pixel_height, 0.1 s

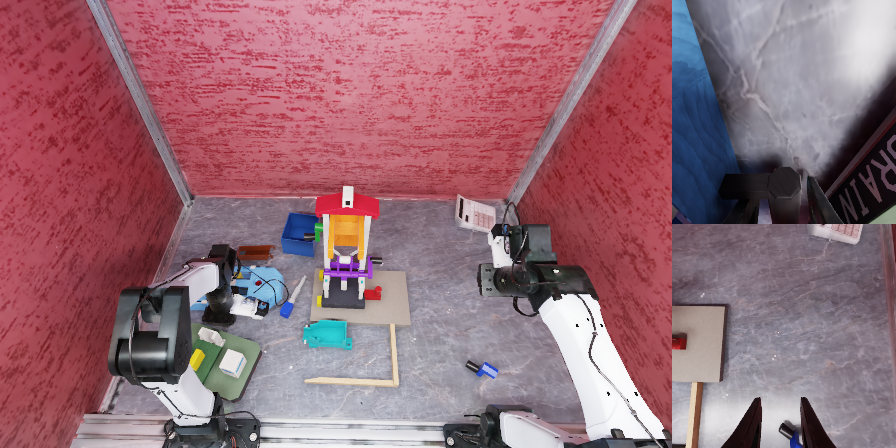R 349 671 404, 1 85 53, 100 0 -1, 27. L -290 873 402, -11 99 1, -2 1 -100, 35. Camera 898, 0 76 65, 100 -1 0

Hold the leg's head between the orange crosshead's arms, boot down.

R488279227500500500501 L227318028500500500465
